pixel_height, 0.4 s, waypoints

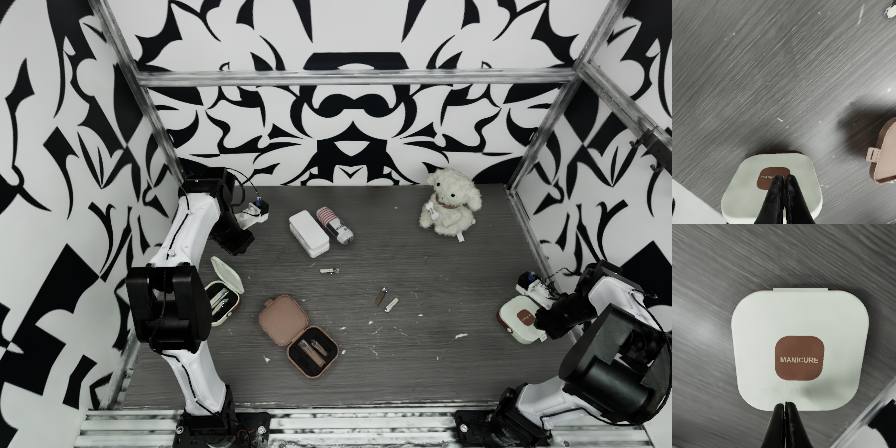R 510 822 344, -9 98 15, 85 0 53, 0. L -238 733 504, 9 99 14, 76 2 -65, 0. Camera 885, 1 78 63, 100 -1 0

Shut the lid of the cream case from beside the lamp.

R539324062 L237266116484496510500
